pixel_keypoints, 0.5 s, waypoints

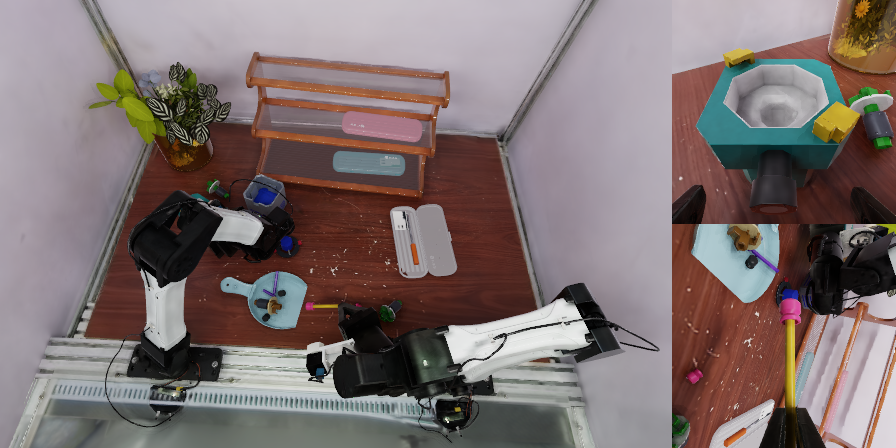R 17 170 718, -44 -37 82, -27 -81 -51, 5. L -314 5 964, -79 -28 55, 55 -71 43, 87. Camera 883, 2 -51 -86

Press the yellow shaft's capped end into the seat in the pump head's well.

R541689500510635498507625502 L400514526386471524357517524
